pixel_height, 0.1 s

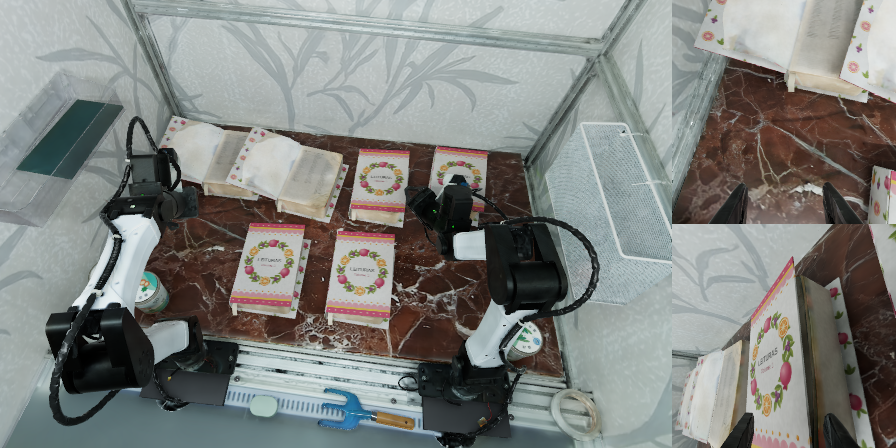R 223 817 611, -36 40 84, 59 80 -14, 44. L -342 728 522, -11 76 64, 99 4 13, 45. Camera 918, 2 84 54, 100 -2 0

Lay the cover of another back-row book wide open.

R410199092498498501501 L183204184501500497499
